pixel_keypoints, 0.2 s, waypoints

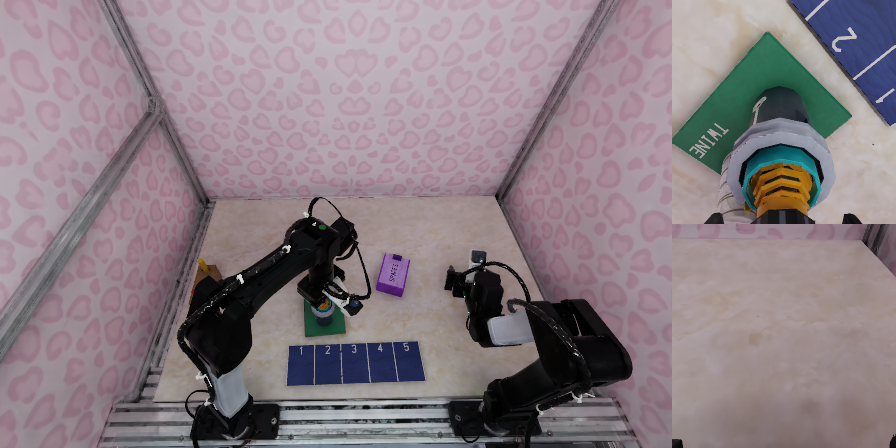R 392 139 926, 19 -45 87, 98 6 -18, 92. L -36 186 800, -1 66 75, -65 56 -51, 56. Camera 884, -1 -64 -77

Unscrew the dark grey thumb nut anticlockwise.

R639609500 L484570493477621499495593493
